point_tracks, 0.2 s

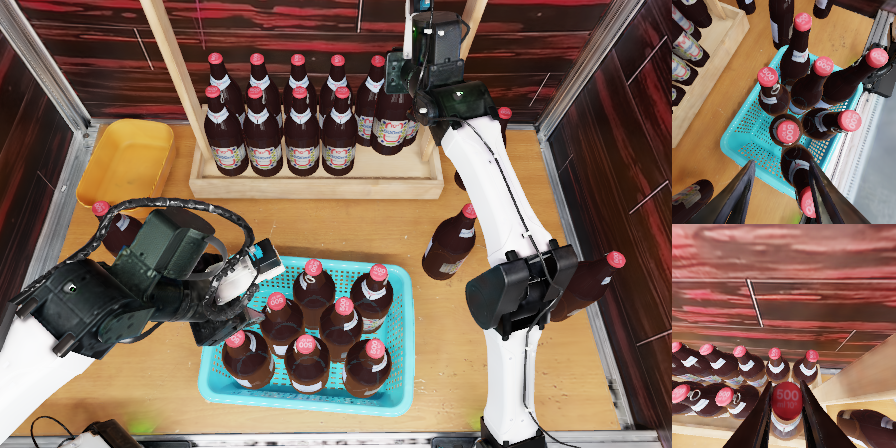R 120 -290 772, -11 -58 81, 99 -7 8, 28. L -125 110 628, 49 19 85, 44 79 -43, 55. Camera 867, 3 -48 -88
0: (423.3, 79.4, 0.675)
1: (391.3, 58.1, 0.770)
2: (418.5, 57.0, 0.774)
10: (181.9, 297.2, 0.526)
11: (257.9, 324.9, 0.612)
12: (239.0, 279.0, 0.645)

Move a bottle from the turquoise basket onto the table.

0: (423.7, 78.6, 0.673)
1: (399.8, 56.1, 0.768)
2: (411.1, 55.6, 0.770)
10: (185.6, 298.1, 0.519)
11: (262.3, 324.9, 0.606)
12: (242.2, 277.9, 0.638)
